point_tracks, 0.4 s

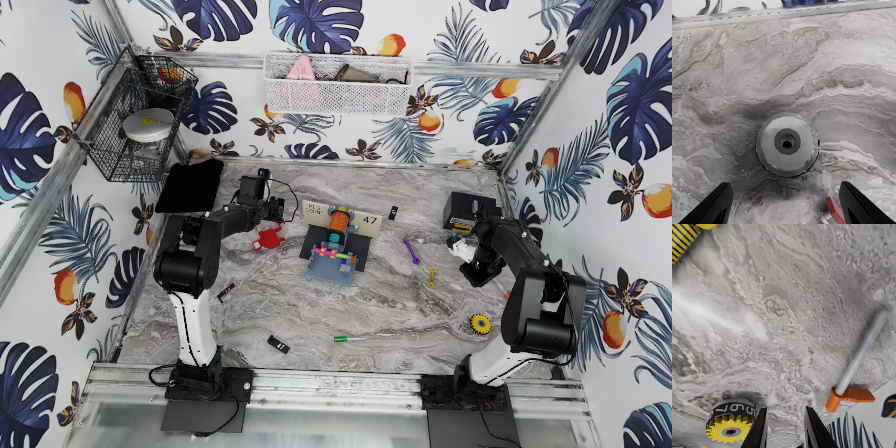R 384 154 946, 15 59 79, 83 -52 22, 25. L -213 -59 1099, 8 -17 98, 99 13 -6, 74. Camera 936, 2 -56 -83
0: (485.9, 258.4, 0.851)
1: (471.5, 285.5, 0.941)
2: (483.8, 276.3, 0.951)
10: (256.5, 210.1, 0.981)
11: (282.7, 207.1, 1.096)
12: (253.7, 203.2, 1.101)

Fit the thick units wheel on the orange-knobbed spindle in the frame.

0: (502.9, 256.0, 0.860)
1: (486.2, 277.9, 0.961)
2: (499.8, 269.4, 0.965)
10: (256.5, 210.1, 0.981)
11: (282.7, 207.0, 1.096)
12: (253.7, 203.2, 1.101)
